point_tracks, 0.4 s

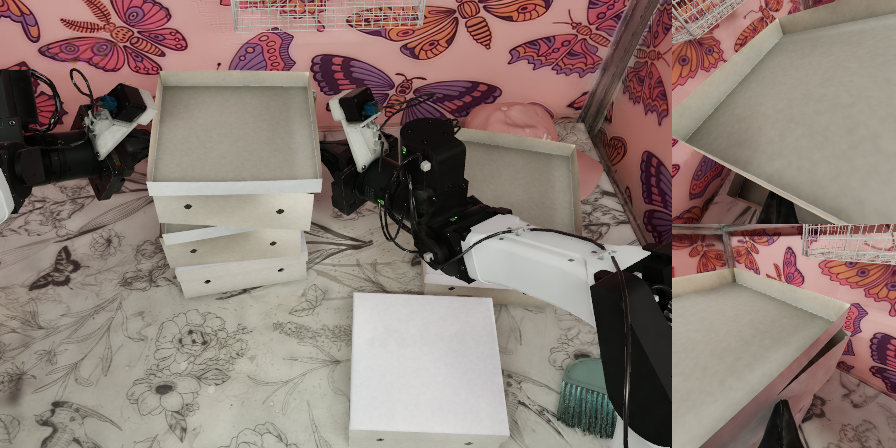R -18 -97 784, -72 -43 55, 69 -55 47, 0. L -234 -103 774, 70 -21 68, 46 86 -21, 0. Camera 803, 1 -62 -78
0: (392.3, 187.0, 0.718)
1: (317.1, 154.4, 0.779)
2: (327.7, 147.0, 0.789)
10: (62.8, 157.2, 0.692)
11: (159.3, 151.5, 0.772)
12: (153.2, 138.7, 0.777)

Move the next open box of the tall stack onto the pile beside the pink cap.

0: (469.2, 204.0, 0.688)
1: (381.0, 173.1, 0.745)
2: (390.4, 164.6, 0.755)
10: (144.1, 164.4, 0.673)
11: (235.7, 157.5, 0.751)
12: (229.0, 144.1, 0.755)
